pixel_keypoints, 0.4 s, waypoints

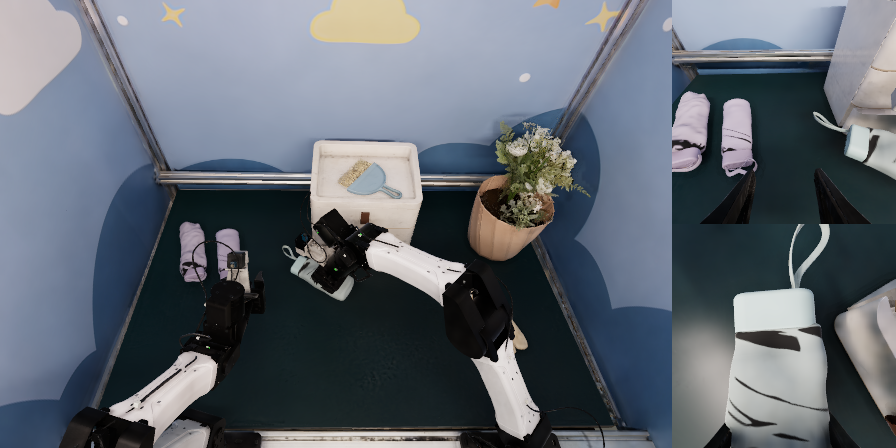R -29 135 926, -37 42 83, 53 -64 56, 51. L -201 121 853, 2 -49 87, 100 3 0, 45. Camera 885, 1 -64 -77

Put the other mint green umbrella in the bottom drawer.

R508548475485577491491564465 L401631500426578500401577500
